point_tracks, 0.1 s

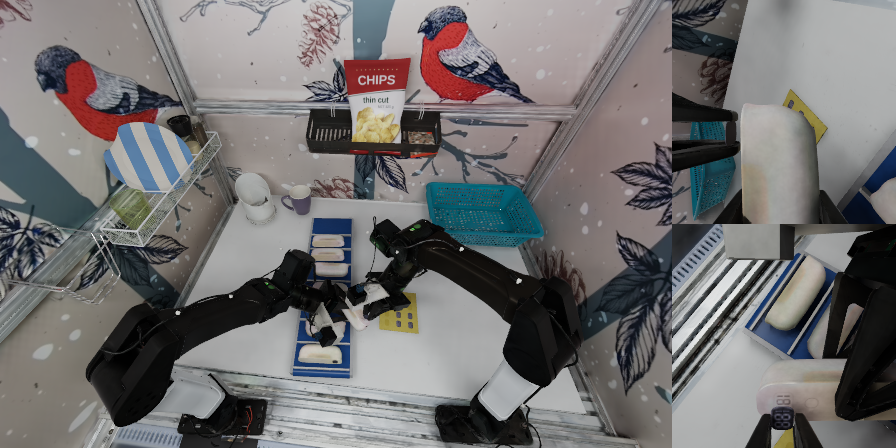R 82 215 666, -45 80 40, -50 -59 63, 12. L 32 220 704, 87 36 34, -48 79 39, 38. Camera 802, -3 -68 -73
0: (396.4, 277.1, 0.618)
1: (373.7, 318.5, 0.656)
2: (366.1, 308.0, 0.676)
10: (306.0, 297.8, 0.663)
11: (343.1, 317.8, 0.716)
12: (354.4, 302.5, 0.693)

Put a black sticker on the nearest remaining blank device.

0: (394.2, 279.9, 0.620)
1: (371.0, 319.9, 0.661)
2: (364.5, 310.8, 0.678)
10: (306.1, 298.0, 0.663)
11: (344.4, 316.3, 0.713)
12: (353.2, 304.3, 0.695)
